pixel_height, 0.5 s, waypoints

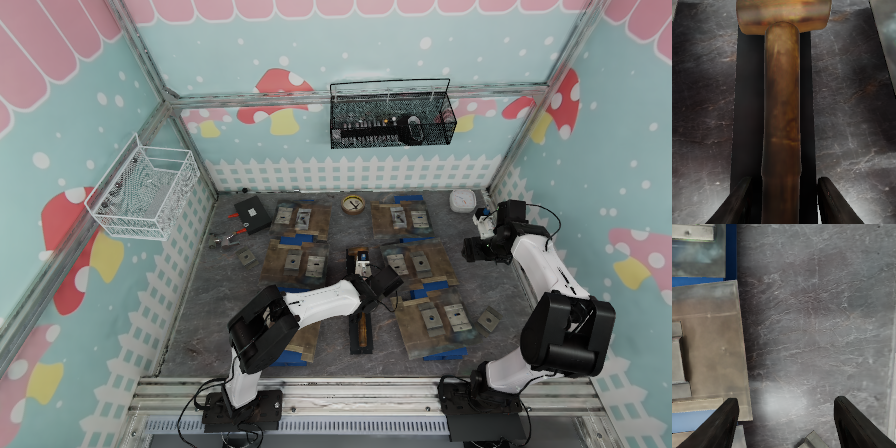R 404 767 469, -2 92 40, 100 0 5, 67. L 57 839 392, -1 83 56, 100 1 0, 47. Camera 906, -2 80 61, 100 2 0

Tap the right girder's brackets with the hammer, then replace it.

L361288066500500500495
